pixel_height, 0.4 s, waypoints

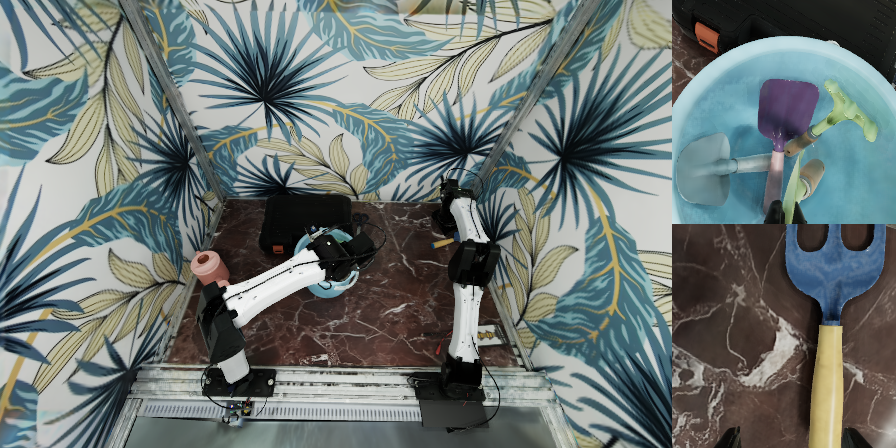R 458 807 623, 26 95 17, 36 7 -93, 52. L -17 653 393, -20 75 63, 86 -17 48, 4. Camera 886, 2 78 62, 100 -3 0

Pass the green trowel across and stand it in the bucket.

R445234066491500497499 L325257234500500500496
